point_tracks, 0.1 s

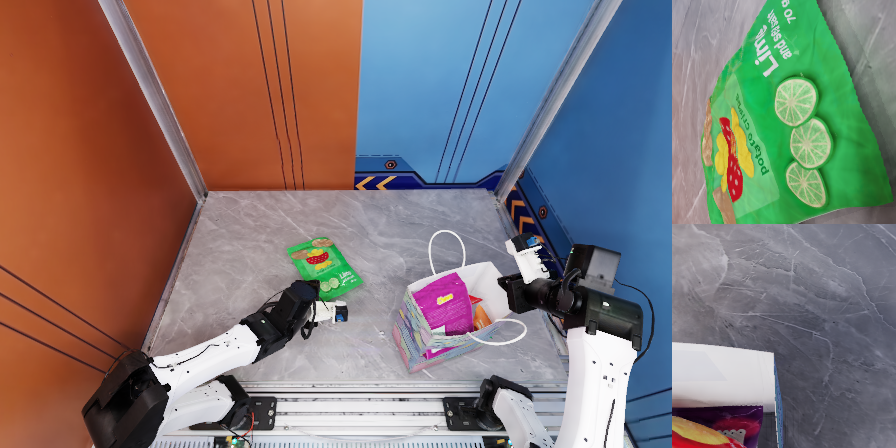R 371 128 694, -19 -4 98, 96 -21 17, 2. L -57 192 853, 32 -18 93, -5 98 20, 68. Camera 879, -1 -64 -77
0: (551.3, 296.6, 0.576)
1: (500.2, 283.4, 0.692)
2: (508.9, 280.9, 0.696)
10: (295.7, 314.7, 0.742)
11: (314.5, 310.0, 0.862)
12: (315.5, 279.6, 0.845)

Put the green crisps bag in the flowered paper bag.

0: (551.3, 296.6, 0.576)
1: (500.6, 283.3, 0.692)
2: (508.5, 281.1, 0.695)
10: (295.7, 314.7, 0.742)
11: (314.4, 310.0, 0.863)
12: (315.5, 279.6, 0.845)
